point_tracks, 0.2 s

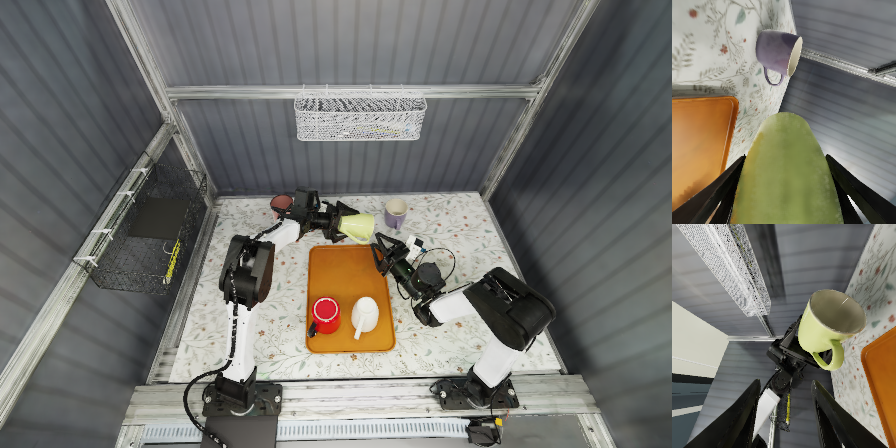R 120 52 848, -58 -71 40, -15 58 80, 50. L 53 -2 957, 94 7 34, 24 -84 -48, 77. Camera 901, -1 -63 -78
0: (404.6, 273.7, 0.800)
1: (380.2, 235.3, 0.820)
2: (374.0, 248.0, 0.876)
10: (317.1, 220.6, 0.916)
11: (355.9, 210.6, 0.934)
12: (348.1, 235.4, 0.981)

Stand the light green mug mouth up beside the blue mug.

0: (402.4, 276.6, 0.812)
1: (376.5, 240.2, 0.839)
2: (371.6, 253.6, 0.893)
10: (316.1, 216.7, 0.900)
11: (355.0, 210.4, 0.906)
12: (352.1, 225.1, 0.938)
